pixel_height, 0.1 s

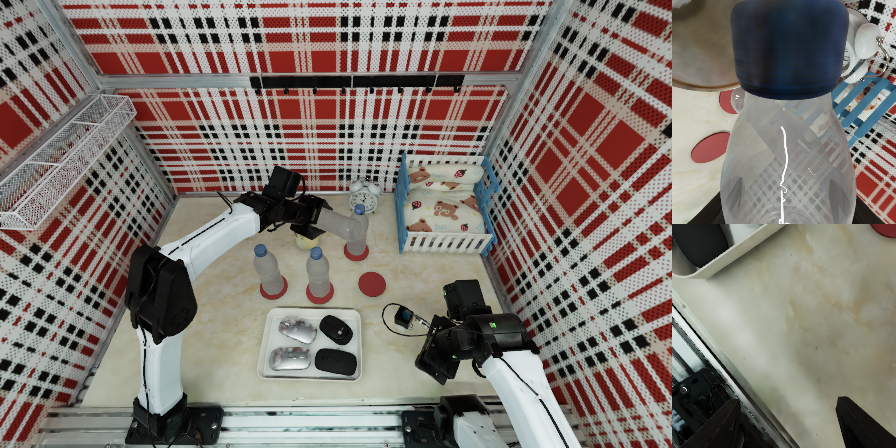R 201 673 184, -22 96 16, 54 -2 84, 65. L -33 612 522, 65 66 37, 31 -68 67, 57. Camera 796, 0 77 64, 100 0 0

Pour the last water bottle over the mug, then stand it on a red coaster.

R427351123500500500499 L325220182500500501460
